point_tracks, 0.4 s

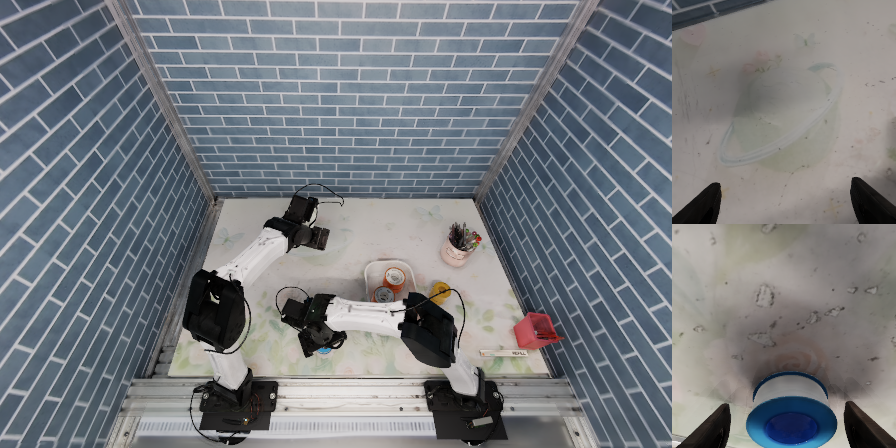R -39 359 842, -1 63 78, 91 -31 26, 77. L -83 37 928, 18 7 98, 95 24 -20, 92. Camera 901, 1 -63 -78
0: (321.9, 329.8, 0.748)
1: (307.9, 350.1, 0.829)
2: (337.8, 336.4, 0.854)
10: (299.8, 234.0, 0.811)
11: (326.9, 239.5, 0.918)
12: (295.4, 231.1, 0.939)

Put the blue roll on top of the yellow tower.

0: (323.2, 330.4, 0.751)
1: (309.8, 350.8, 0.832)
2: (339.3, 337.1, 0.857)
10: (299.9, 233.9, 0.811)
11: (327.1, 239.5, 0.917)
12: (295.3, 231.0, 0.939)
